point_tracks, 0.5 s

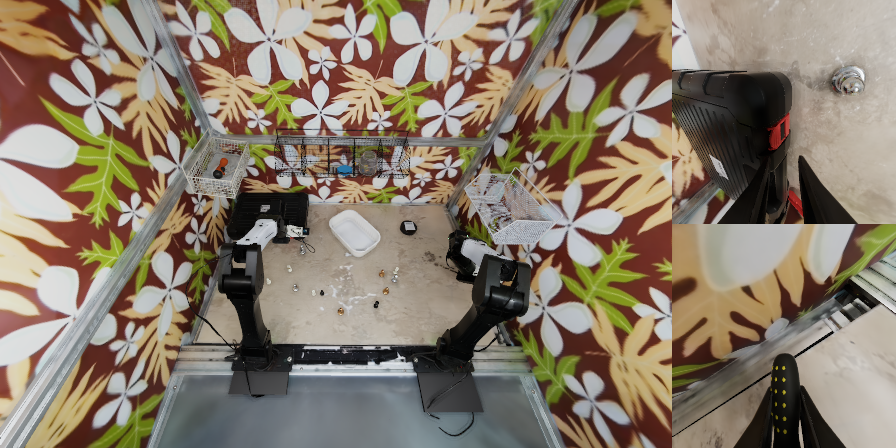R 555 224 871, 66 62 42, -49 78 -38, 27. L -226 48 996, 0 21 98, -1 98 -21, 31. Camera 895, 1 -63 -78
0: (464.4, 264.2, 0.821)
1: (478.8, 275.7, 0.880)
2: (475.8, 286.2, 0.862)
10: (279.0, 229.7, 0.879)
11: (285.3, 240.3, 0.991)
12: (285.9, 229.2, 1.002)

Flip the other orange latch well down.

0: (464.4, 264.3, 0.821)
1: (477.9, 278.7, 0.875)
2: (476.6, 283.2, 0.867)
10: (280.6, 229.5, 0.879)
11: (286.5, 239.9, 0.991)
12: (286.9, 228.9, 1.002)
